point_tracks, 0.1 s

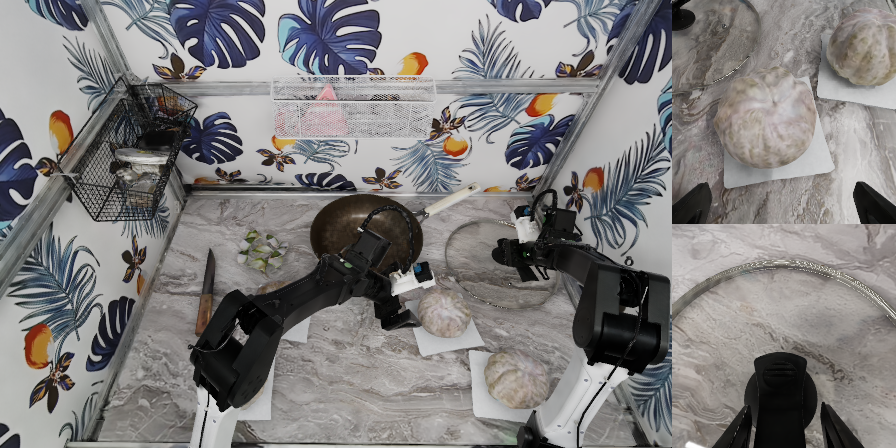R 467 71 992, -5 3 100, 99 -9 6, 45. L 169 179 831, 78 42 47, 2 73 -68, 92. Camera 864, -1 -66 -75
0: (538.4, 253.1, 0.872)
1: (499.7, 252.0, 0.990)
2: (523.3, 249.7, 0.994)
10: (372.5, 286.0, 0.774)
11: (416.0, 327.6, 0.793)
12: (408.1, 283.1, 0.869)

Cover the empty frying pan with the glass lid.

0: (536.3, 255.9, 0.876)
1: (505.9, 254.4, 0.995)
2: (513.3, 253.7, 0.997)
10: (372.5, 286.1, 0.774)
11: (416.0, 327.7, 0.792)
12: (408.0, 283.1, 0.869)
